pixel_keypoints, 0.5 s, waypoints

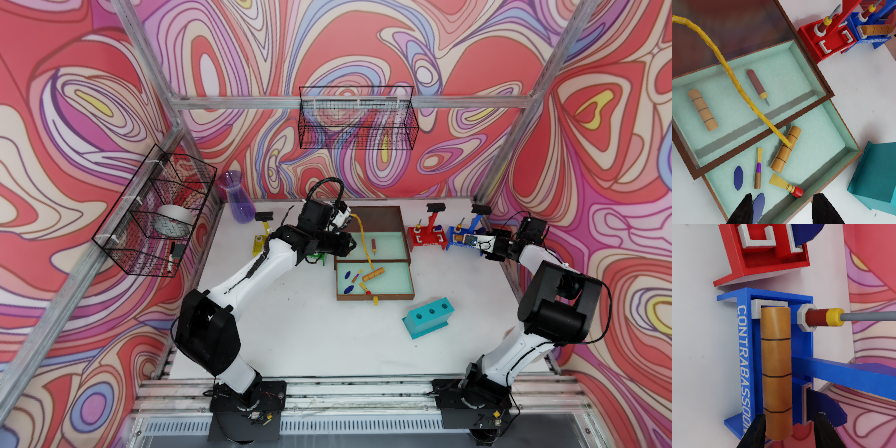R 505 56 960, -19 -14 97, 17 -98 -11, 28. L 36 59 818, 59 11 80, 79 14 -60, 32. Camera 885, -1 -64 -77

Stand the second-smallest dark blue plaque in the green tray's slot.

R671535500642532500645516501 L502533540521563539506550538
